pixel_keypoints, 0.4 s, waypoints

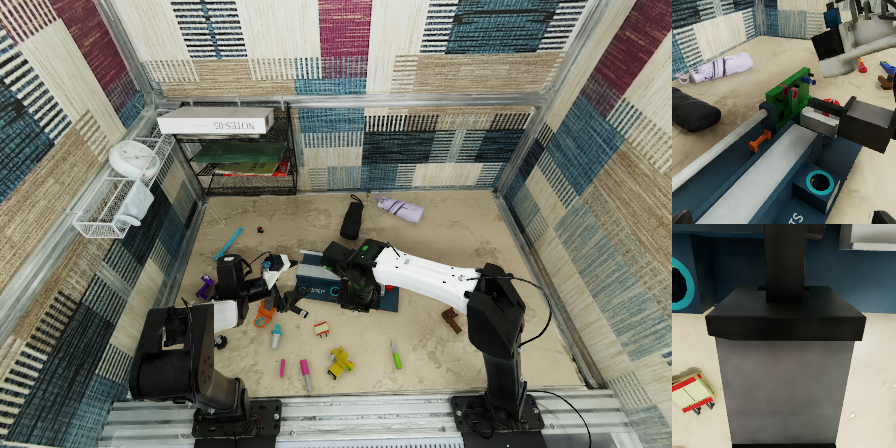R 53 222 817, -4 62 79, 99 15 -6, 12. L -100 145 835, 89 -19 42, 42 71 -57, 89. Camera 863, -1 -63 -78

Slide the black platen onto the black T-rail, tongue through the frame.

R524600539517629534526631533 L419598500470605500456556500
